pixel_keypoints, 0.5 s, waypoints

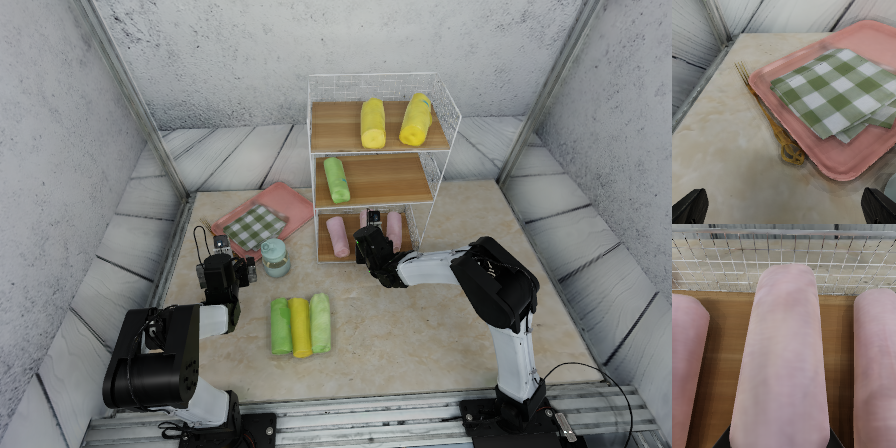R 102 53 969, -4 -28 96, 100 -4 3, 38. L -295 104 889, -26 -37 89, 97 -12 23, 93. Camera 830, 0 -64 -76

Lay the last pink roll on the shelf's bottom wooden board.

R538552534528530531534530530 L392592500
